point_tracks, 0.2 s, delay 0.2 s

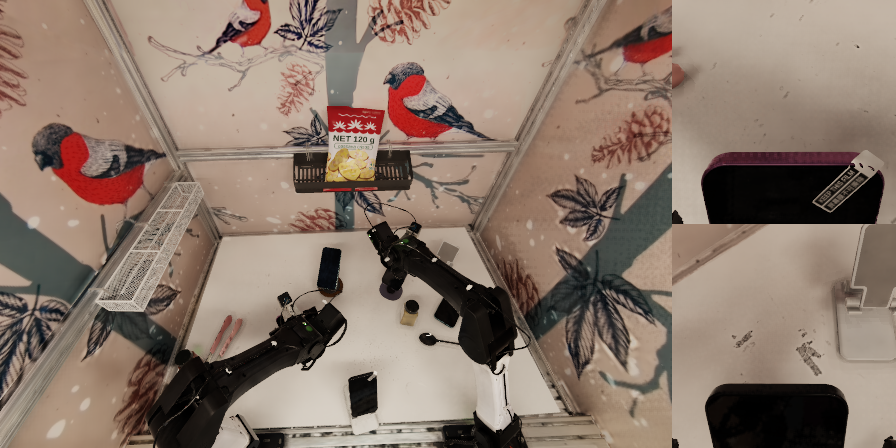R 231 106 895, 43 6 90, 79 46 -41, 92. L -134 295 792, -44 4 90, 82 -39 42, 93. Camera 893, -1 -69 -72
0: (396.5, 257.3, 0.787)
1: (390.0, 247.2, 0.918)
2: (419.9, 264.0, 0.872)
10: (304.2, 336.9, 0.684)
11: (307.5, 313.1, 0.815)
12: (273.5, 333.7, 0.768)

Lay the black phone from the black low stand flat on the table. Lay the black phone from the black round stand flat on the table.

0: (395.0, 260.2, 0.816)
1: (389.1, 251.1, 0.948)
2: (418.5, 266.9, 0.899)
10: (302.5, 333.6, 0.696)
11: (307.6, 310.4, 0.827)
12: (274.2, 330.6, 0.784)
